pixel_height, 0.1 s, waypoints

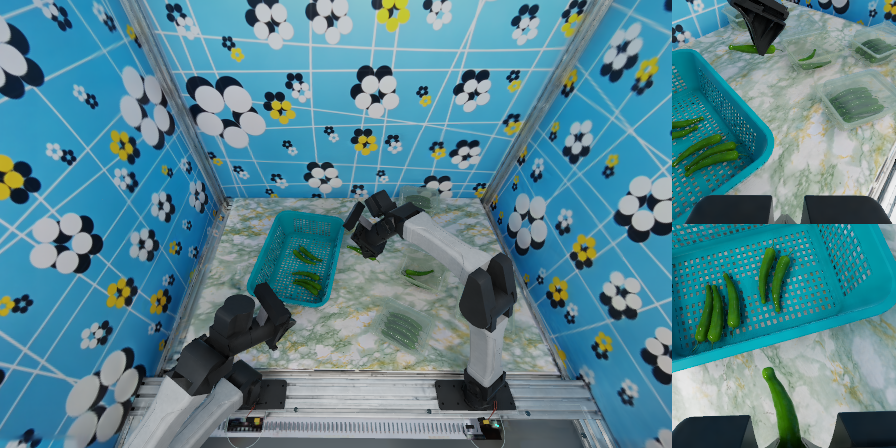R 94 738 490, -48 85 21, 42 1 91, 14. L -119 701 255, 66 52 54, 63 1 -77, 0. Camera 875, -1 77 64, 100 1 0

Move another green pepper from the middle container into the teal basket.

R354249154506502512495 L292323174500500500500
